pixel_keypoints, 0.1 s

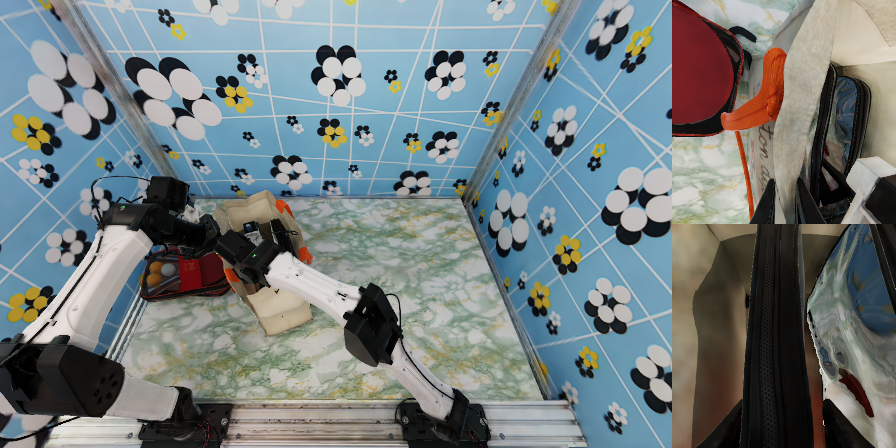R -205 112 769, -17 6 98, 95 -27 18, 54. L -297 49 700, 28 24 93, 79 -61 -8, 14. Camera 798, 0 -64 -77

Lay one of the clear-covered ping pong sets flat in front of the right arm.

R424562498416561498440552497 L349515497389524499382533497
